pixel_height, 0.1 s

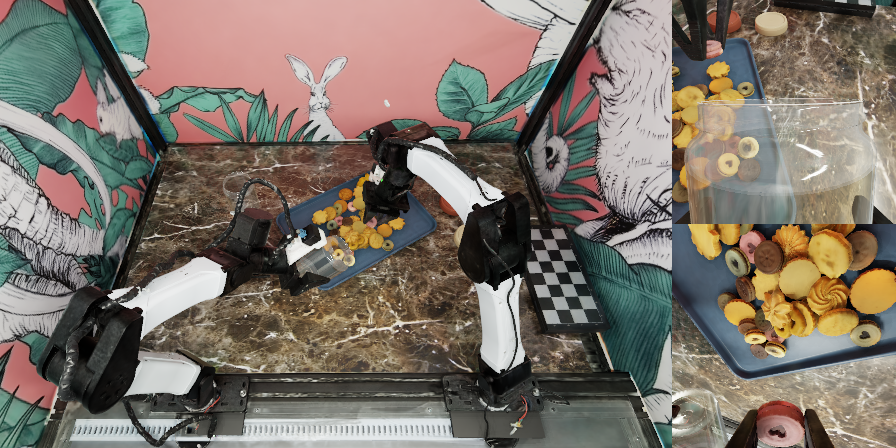R 74 735 499, -32 94 -12, 95 33 0, 28. L -49 743 387, 82 53 21, 26 -2 -97, 82. Camera 871, -1 83 55, 100 2 0

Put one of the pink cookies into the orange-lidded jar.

R366226171501496518496 L319264128500500500459
